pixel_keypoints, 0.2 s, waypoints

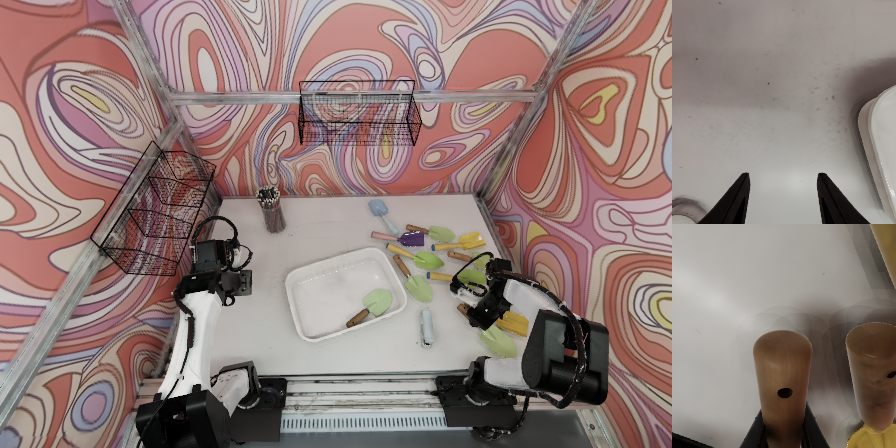R 427 299 862, 0 64 77, 79 -47 39, 22. L -274 167 806, -1 18 98, 100 -5 2, 50. Camera 892, -1 -63 -78

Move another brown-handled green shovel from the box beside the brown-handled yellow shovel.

R656619506637646512641640501 L390589500416586500395588500
